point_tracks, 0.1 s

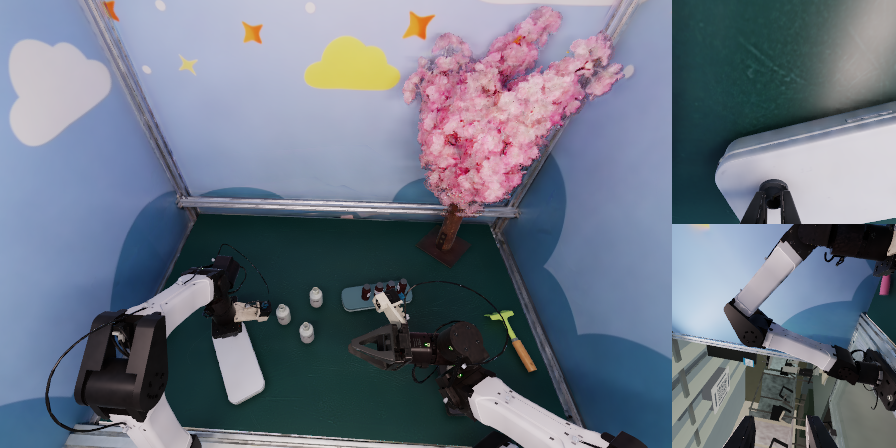R 39 230 580, -99 -7 -9, -11 57 81, 32. L -281 292 844, 0 69 72, 27 70 -66, 10. Camera 860, 0 -68 -73
0: (418.4, 348.4, 0.591)
1: (358.9, 342.6, 0.559)
2: (354.3, 349.5, 0.601)
10: (221.7, 309.3, 0.757)
11: (233.7, 336.0, 0.834)
12: (233.2, 325.6, 0.854)

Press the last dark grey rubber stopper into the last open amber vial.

0: (418.4, 348.4, 0.591)
1: (359.0, 342.6, 0.559)
2: (354.2, 349.6, 0.601)
10: (219.6, 305.0, 0.740)
11: (232.1, 330.8, 0.820)
12: (231.8, 323.9, 0.834)
